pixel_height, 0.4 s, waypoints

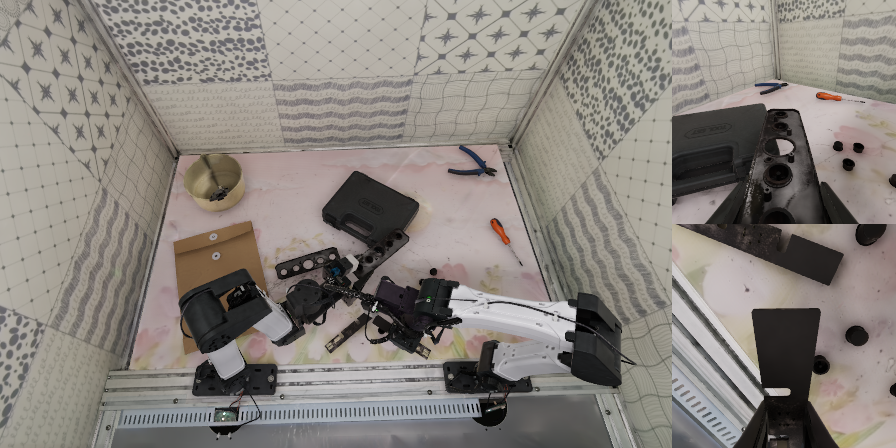R 133 887 220, -11 99 0, 52 6 85, 24. L 45 848 377, 75 7 66, 65 5 -75, 49. Camera 977, -2 86 51, 100 2 0

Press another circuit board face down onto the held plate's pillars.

R409325120482574500483 L363267129500500500476
